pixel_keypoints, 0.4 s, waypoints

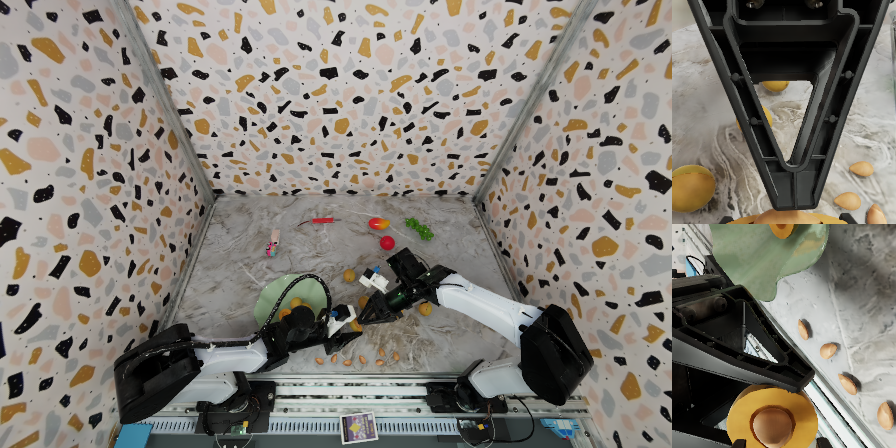R 77 257 753, -77 58 26, 53 35 77, 29. L 49 276 762, 90 -2 43, 32 72 -62, 45. Camera 876, 1 -65 -76

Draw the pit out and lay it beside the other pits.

R559613507519646511526648503 L477662496522663496515634490
